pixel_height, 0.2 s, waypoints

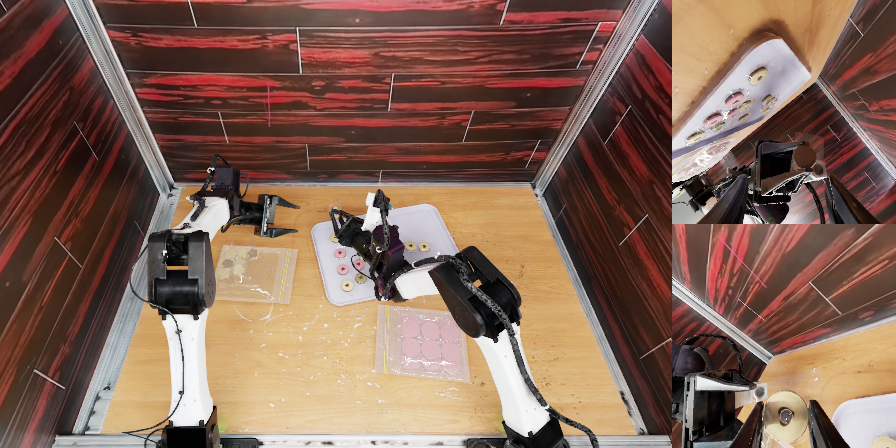R 4 760 639, -60 -1 80, 54 74 41, 29. L -108 775 638, 89 41 20, 11 -62 78, 53. Camera 899, 0 78 63, 100 0 0

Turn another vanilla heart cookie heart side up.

R369223098489509448497 L286217138545502530501
